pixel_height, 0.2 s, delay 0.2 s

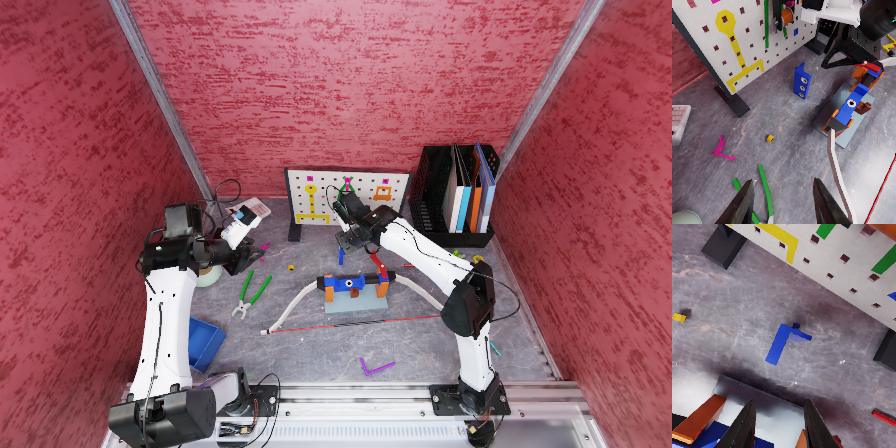R 52 701 509, -17 88 45, 86 -9 50, 34. L -194 584 399, 54 64 55, 71 1 -71, 44. Camera 879, 1 77 63, 100 -2 0

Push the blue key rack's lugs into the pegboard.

R345243153516533511501 L255248295500500500499
